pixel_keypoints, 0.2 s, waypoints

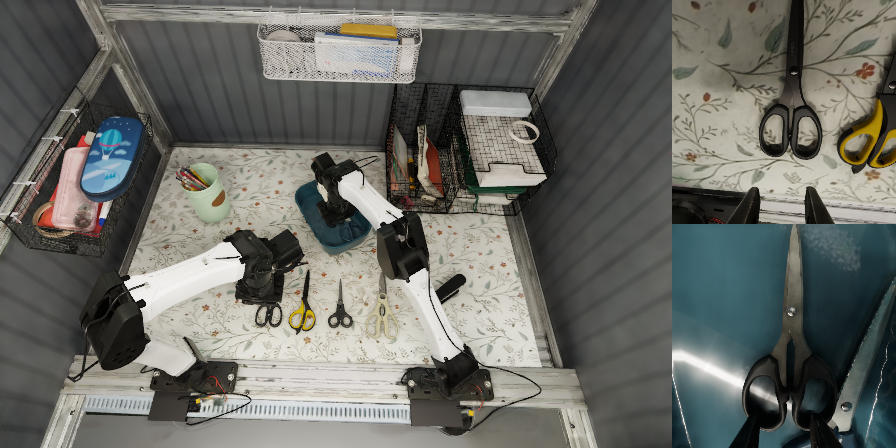R -1 -14 1113, -5 43 90, 89 -39 23, 31. L -176 183 903, -8 51 85, 100 8 5, 28. Camera 963, 0 -53 -85

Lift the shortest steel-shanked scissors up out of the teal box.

R501463504492494506505486504 L422583486436611488420610490
